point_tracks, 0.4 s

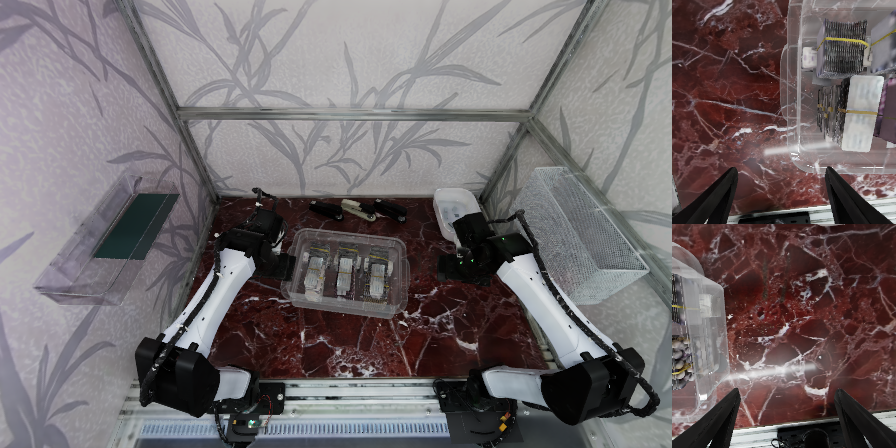R 329 142 785, 3 37 93, 99 11 -8, 82. L -171 131 794, 1 36 93, 99 12 -6, 79. Camera 883, 1 -63 -77
0: (473.0, 265.2, 0.674)
1: (436.2, 273.2, 0.789)
2: (473.9, 277.7, 0.781)
10: (264.2, 260.4, 0.682)
11: (292.3, 273.2, 0.791)
12: (257.6, 268.5, 0.797)

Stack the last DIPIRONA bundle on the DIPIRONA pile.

0: (473.0, 265.2, 0.674)
1: (436.3, 273.3, 0.789)
2: (473.8, 277.7, 0.781)
10: (243.4, 264.5, 0.670)
11: (276.2, 277.5, 0.777)
12: (241.2, 272.1, 0.787)
